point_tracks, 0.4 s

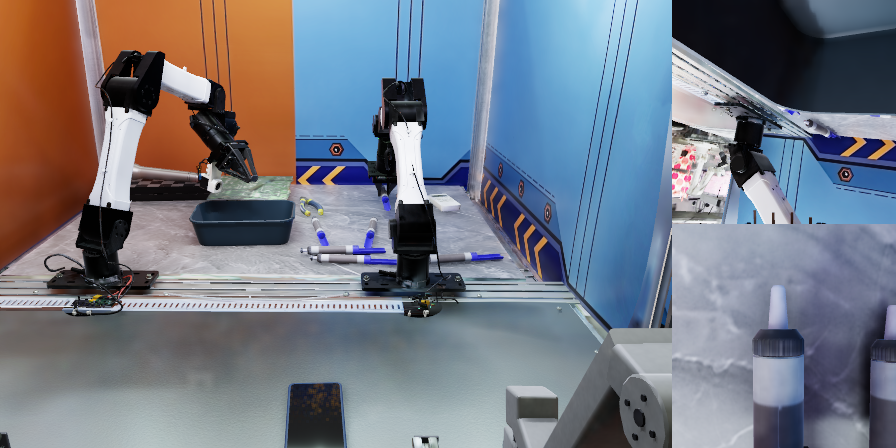R 139 -94 1591, -2 72 69, 100 1 2, 18. L -204 -112 1287, 65 74 -17, 41 -16 90, 24. Camera 491, 0 -94 -34
0: (387.3, 158.8, 1.508)
1: (377.1, 191.8, 1.591)
2: (390.3, 192.0, 1.592)
10: (218.1, 140.3, 1.307)
11: (254.6, 175.7, 1.306)
12: (244.3, 177.2, 1.267)

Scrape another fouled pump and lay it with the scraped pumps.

0: (388.5, 164.5, 1.511)
1: (382.3, 198.2, 1.591)
2: (389.1, 198.2, 1.591)
10: (219.8, 138.2, 1.316)
11: (256.2, 172.1, 1.313)
12: (251.6, 173.8, 1.295)
